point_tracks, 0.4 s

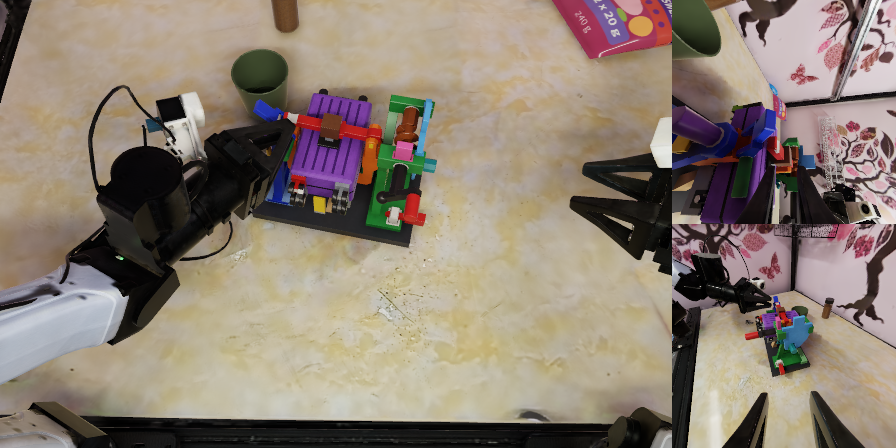R 249 -33 536, -84 -29 46, 47 -81 35, 39. L -62 -100 631, 64 -64 43, 22 -38 -90, 20. Camera 712, -1 -41 -91
0: (737.9, 225.5, 0.481)
1: (582.9, 213.9, 0.526)
2: (601.7, 166.3, 0.547)
10: (202.9, 201.7, 0.579)
11: (283.7, 127.1, 0.613)
12: (278.9, 145.6, 0.649)

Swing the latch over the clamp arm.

0: (738.0, 225.3, 0.481)
1: (582.9, 214.0, 0.526)
2: (601.9, 165.8, 0.547)
10: (199.2, 201.4, 0.576)
11: (281.5, 127.2, 0.609)
12: (276.5, 145.6, 0.646)
